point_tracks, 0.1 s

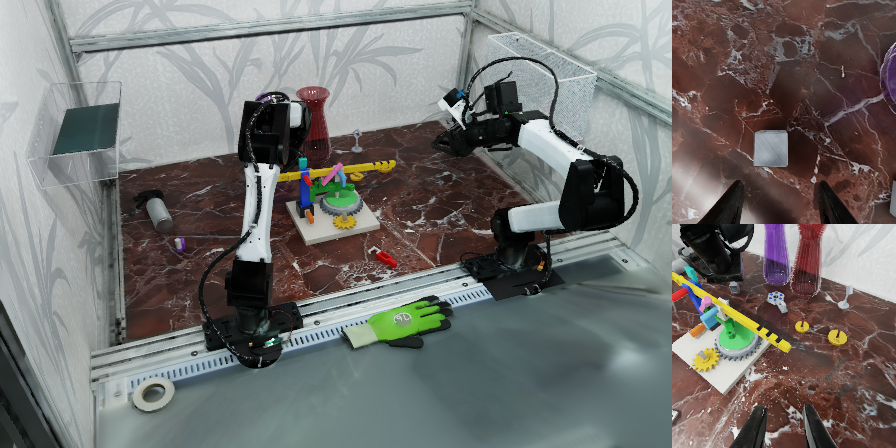R 250 -199 1340, -72 7 69, 58 -49 66, 25. L -176 -128 1515, -41 54 73, 52 -53 68, 49. Camera 861, 0 -80 -60
0: (483.6, 133.5, 1.257)
1: (434.5, 146.0, 1.325)
2: (443.0, 138.8, 1.355)
10: (287.1, 149.5, 1.427)
11: (279.3, 171.6, 1.538)
12: (264.3, 183.4, 1.491)

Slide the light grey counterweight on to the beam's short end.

0: (483.6, 133.6, 1.258)
1: (434.4, 146.1, 1.325)
2: (443.1, 138.7, 1.355)
10: (285.7, 150.6, 1.428)
11: (277.1, 172.8, 1.538)
12: (262.1, 184.6, 1.489)
